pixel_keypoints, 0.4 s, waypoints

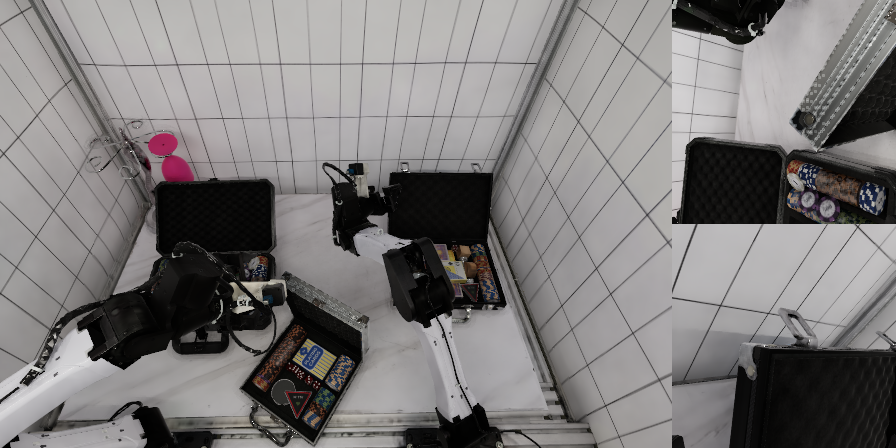R 134 -97 998, 64 -52 56, 67 4 -74, 93. L -155 109 679, 42 -15 89, 13 99 11, 93. Camera 881, -1 -65 -76

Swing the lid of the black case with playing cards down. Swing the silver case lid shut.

R524474534538446528566441523 L399619481434642488445556492
